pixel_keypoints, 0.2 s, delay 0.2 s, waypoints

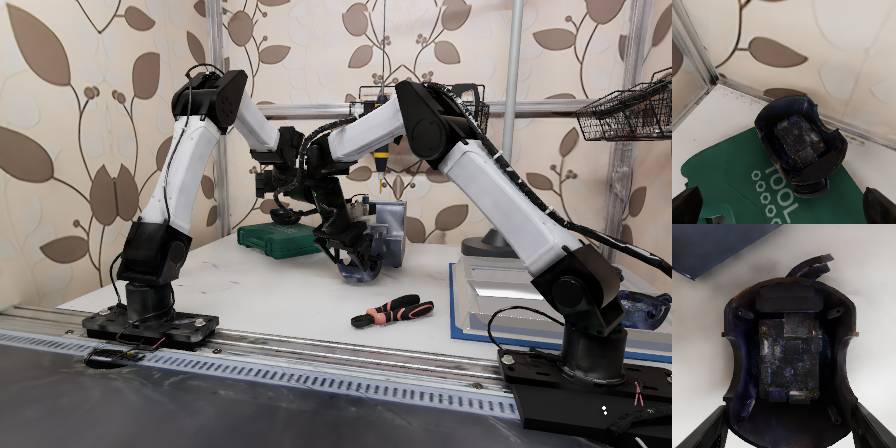R 30 79 878, 27 83 48, 73 15 -66, 76. L -155 -84 1171, -16 36 92, 98 -2 17, 96. Camera 287, 0 -98 -18

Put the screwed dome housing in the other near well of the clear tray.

R499467496501535488530544497 L448427501468456501425457500
